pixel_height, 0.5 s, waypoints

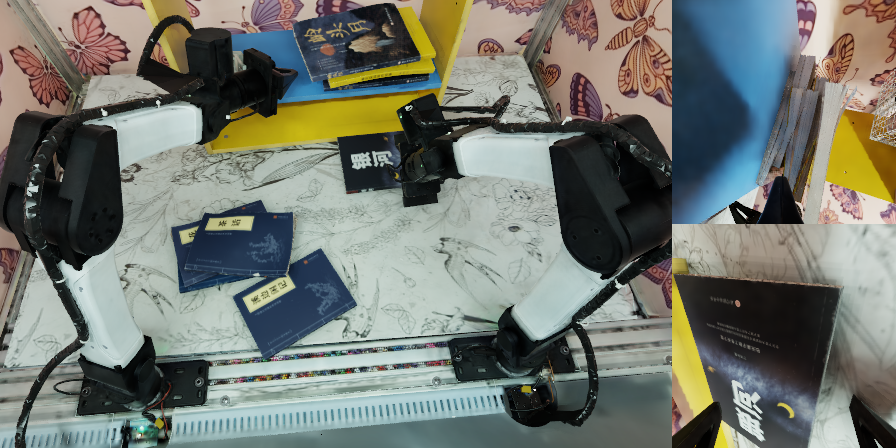R 146 674 496, -9 87 49, 14 50 -85, 93. L -84 527 617, 63 32 70, 15 -95 29, 0. Camera 710, 0 87 49, 100 0 0

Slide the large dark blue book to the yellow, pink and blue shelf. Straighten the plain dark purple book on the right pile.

R408173036500500500501 L290060205511500499500
